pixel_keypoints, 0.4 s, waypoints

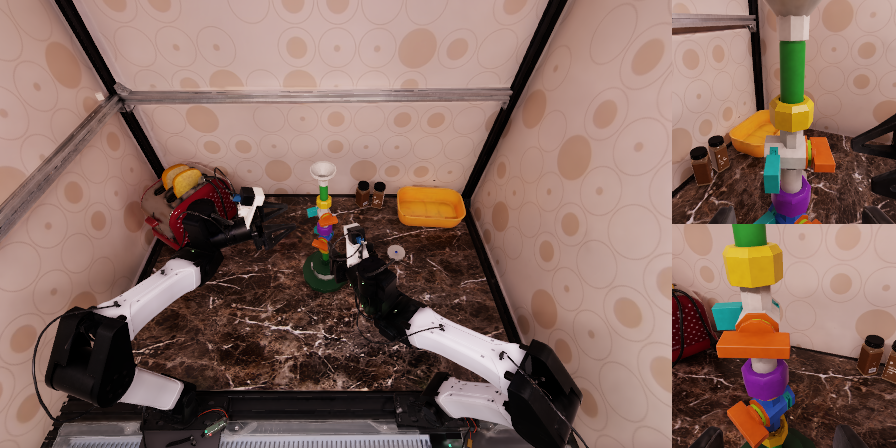R 17 47 758, -36 -63 69, 93 -25 26, 57. L -121 -16 744, 93 -29 24, 38 71 -60, 62. Camera 878, 1 -64 -77

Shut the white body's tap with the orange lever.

R547599511511562530536549528 L405534495459519508443483506
